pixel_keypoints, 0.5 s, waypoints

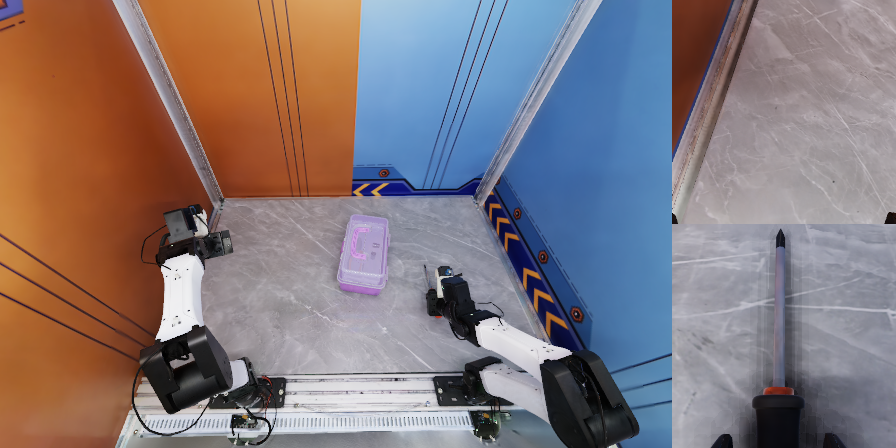R 326 240 907, -1 -3 100, 100 0 1, 42. L -370 61 818, -16 -1 99, 97 -20 16, 93. Camera 873, -1 -65 -76

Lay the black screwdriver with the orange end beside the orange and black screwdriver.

R636565386604577393628577393 L363537500397524501355537499
